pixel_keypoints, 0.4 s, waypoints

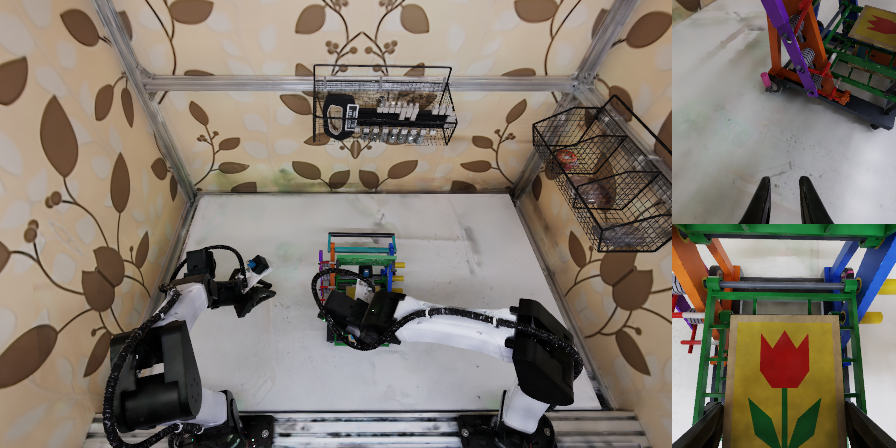R 67 211 837, 2 6 100, 100 0 -2, 83. L -169 168 879, 72 7 69, 48 67 -57, 20. Camera 898, 0 -63 -77

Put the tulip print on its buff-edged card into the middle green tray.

R530646516506629513546630515 L389604500437610498429588502
